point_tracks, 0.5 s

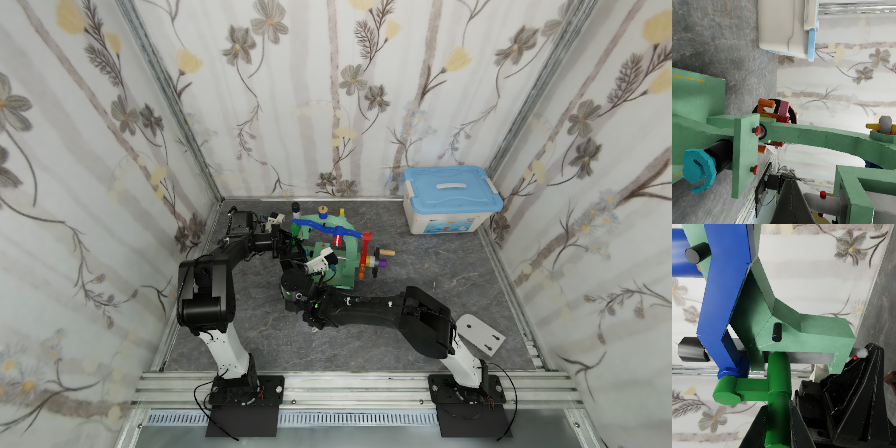R -119 52 779, -12 -78 61, 2 61 79, 14. L -119 53 883, 96 -5 26, 17 -65 -74, 0. Camera 897, 0 -63 -78
0: (295.7, 280.8, 0.706)
1: (293.4, 239.0, 0.765)
2: (295.1, 245.7, 0.793)
10: (260.6, 242.9, 0.851)
11: (299.4, 238.4, 0.875)
12: (299.0, 242.1, 0.890)

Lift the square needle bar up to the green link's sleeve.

0: (295.8, 280.0, 0.706)
1: (293.7, 237.7, 0.764)
2: (295.7, 245.7, 0.796)
